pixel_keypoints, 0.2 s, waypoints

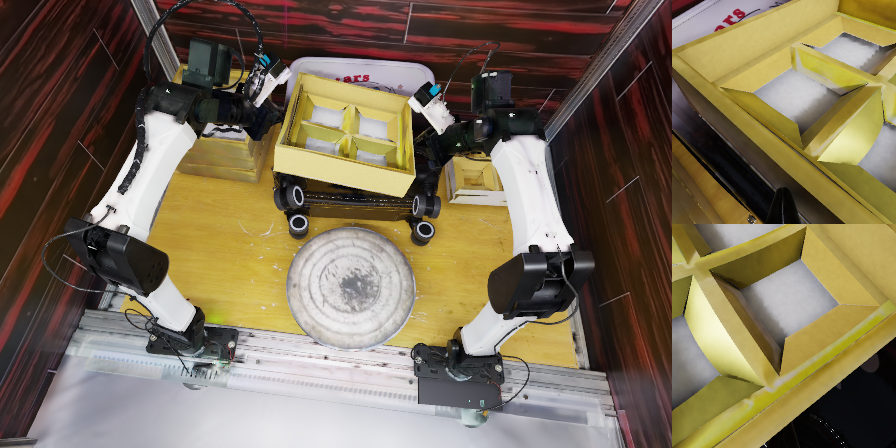R 165 -165 786, -61 -5 79, 66 -58 48, 0. L -112 -221 766, 62 -11 77, 61 69 -39, 0. Camera 914, 1 -46 -89

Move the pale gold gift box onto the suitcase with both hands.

R616344506559355485564347486 L416319521472338497467330500
